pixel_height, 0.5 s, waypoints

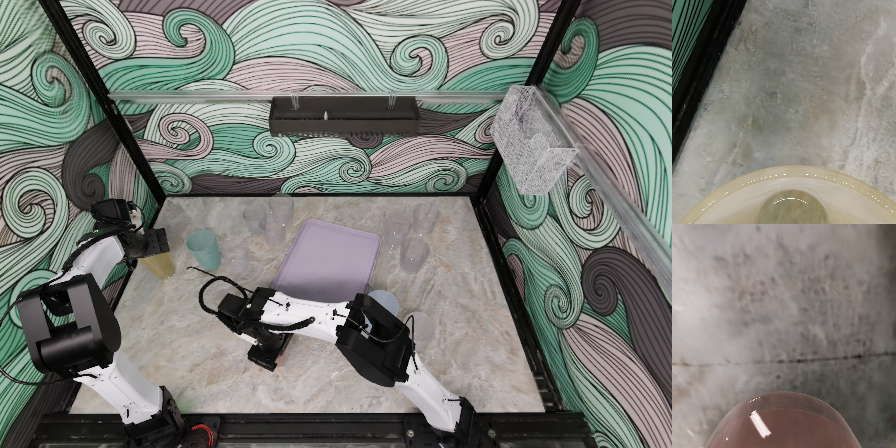R -154 850 302, -1 100 1, 41 -1 91, 63. L -522 752 558, -20 81 55, 94 0 34, 82. Camera 877, 0 76 65, 100 1 0

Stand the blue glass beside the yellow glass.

R276353026500499500534 L148247127499500500514
